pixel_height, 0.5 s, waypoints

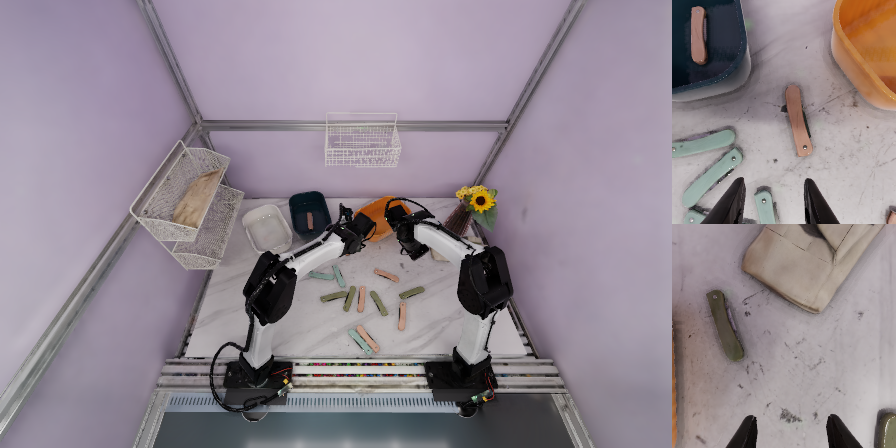R 293 778 507, 41 87 28, 45 7 -89, 42. L 25 757 529, -9 79 61, 100 9 3, 37. Camera 885, 0 78 63, 100 0 0

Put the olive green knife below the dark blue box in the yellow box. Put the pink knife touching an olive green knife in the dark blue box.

R421286059482510517499 L358287080478512492499
